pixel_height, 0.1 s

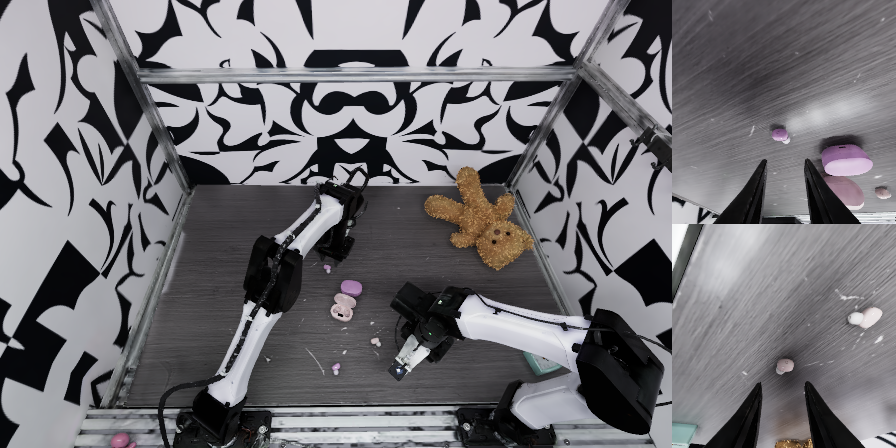R 209 827 286, 2 99 11, -71 -6 70, 43. L -9 821 521, -9 99 -5, 91 6 -41, 40. Camera 879, 1 78 62, 100 -1 0

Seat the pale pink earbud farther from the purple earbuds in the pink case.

R417345036501494501499 L329261060499500502499
